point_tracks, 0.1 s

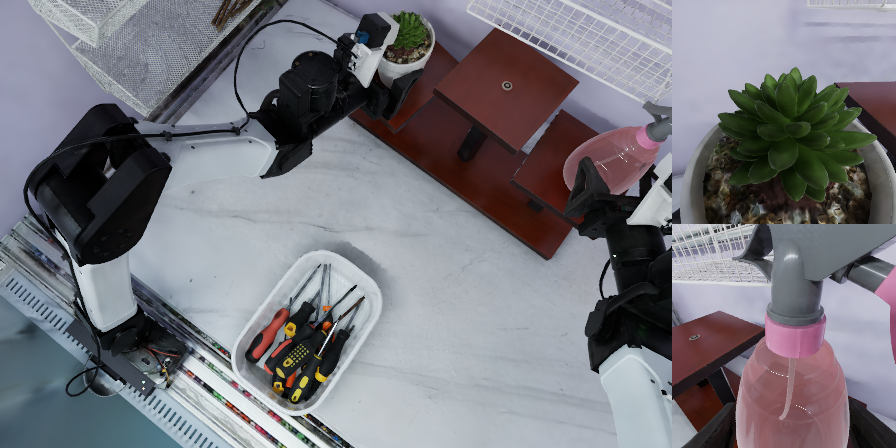R 377 -73 576, 7 -91 41, 100 8 3, 77. L 94 -255 661, 75 -59 31, 66 72 -22, 80. Camera 759, 0 -31 -95
0: (637.5, 253.3, 0.527)
1: (582.1, 166.2, 0.575)
2: (652.6, 172.5, 0.578)
10: (338.8, 97.0, 0.624)
11: (420.1, 79.3, 0.650)
12: (375.0, 37.6, 0.672)

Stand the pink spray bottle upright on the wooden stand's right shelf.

0: (631.7, 252.6, 0.537)
1: (580.1, 167.4, 0.584)
2: (642.6, 170.9, 0.585)
10: (336.9, 95.9, 0.624)
11: (414.9, 73.9, 0.649)
12: (376.9, 38.6, 0.667)
